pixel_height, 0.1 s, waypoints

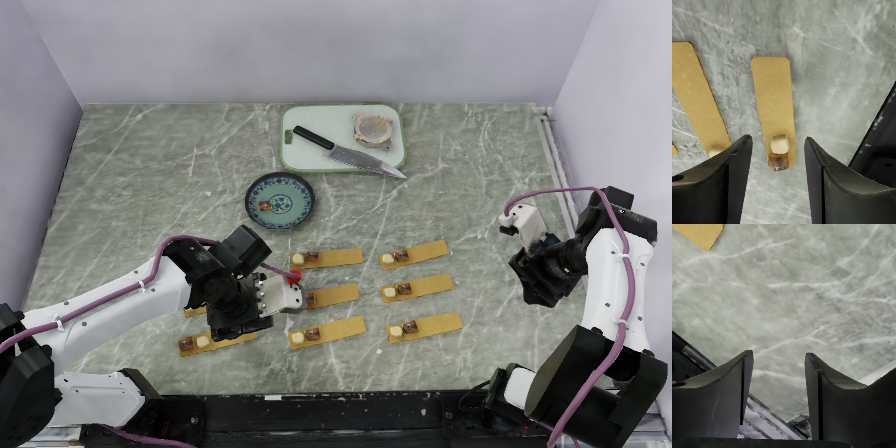R 366 826 377, -30 92 24, 65 1 76, 40. L -156 877 327, 22 97 7, 20 2 -98, 41. Camera 955, 2 85 52, 100 -3 0

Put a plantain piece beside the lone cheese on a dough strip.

R534288129500500500499 L205328077497504500499
